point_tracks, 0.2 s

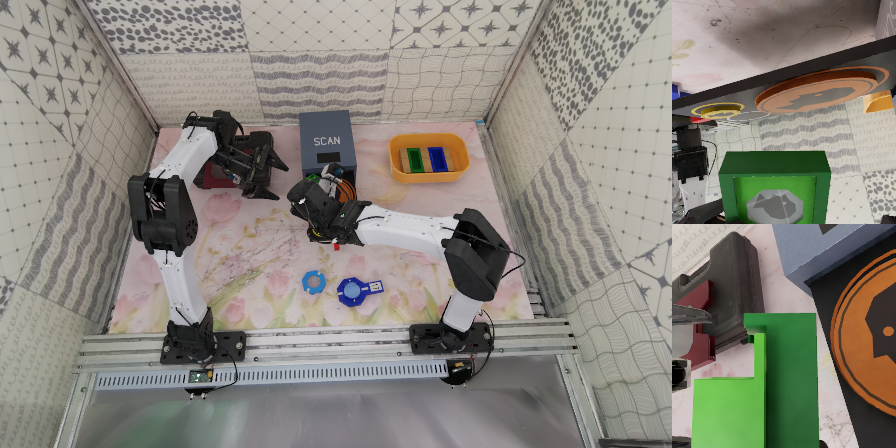R -74 -61 910, -33 -34 88, 80 38 45, 24. L -150 -109 941, 81 37 47, 23 -92 33, 84. Camera 941, 0 -49 -87
0: (320.3, 215.2, 0.805)
1: (299.1, 196.1, 0.900)
2: (313.7, 203.3, 0.920)
10: (235.4, 161.6, 0.885)
11: (284.0, 164.8, 0.958)
12: (272.8, 200.1, 0.924)

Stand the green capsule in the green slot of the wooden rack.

0: (333.6, 214.3, 0.795)
1: (312.6, 196.6, 0.894)
2: (323.5, 201.9, 0.908)
10: (233.8, 161.7, 0.882)
11: (282.5, 167.3, 0.956)
12: (269.1, 202.5, 0.921)
